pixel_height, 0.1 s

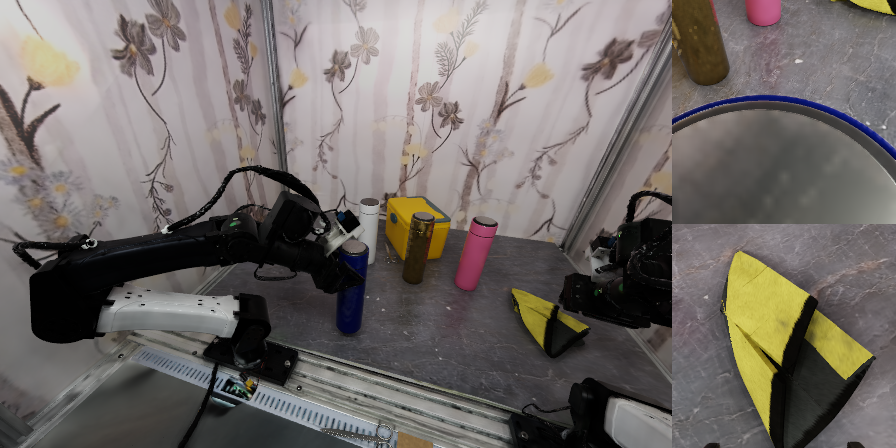R 487 381 368, 28 75 60, 90 0 -43, 50. L 34 349 430, 80 53 29, 34 0 -94, 63. Camera 536, 0 48 88, 100 0 0

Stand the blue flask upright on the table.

R580304155500500500501 L352265201501501497459
